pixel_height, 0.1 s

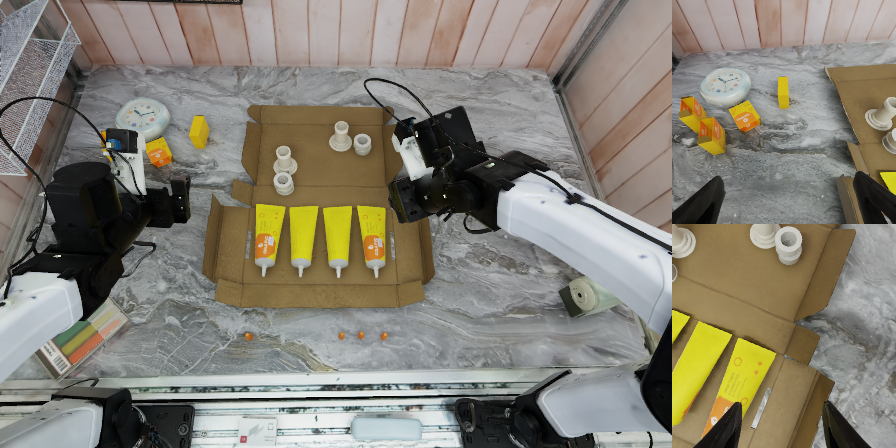R 142 591 358, -19 87 46, 92 0 39, 57. L -274 568 366, 5 49 87, 100 0 -6, 92. Camera 702, 3 89 45, 100 -3 0

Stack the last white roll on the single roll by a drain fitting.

R425198122500502500501 L158187124498500500501
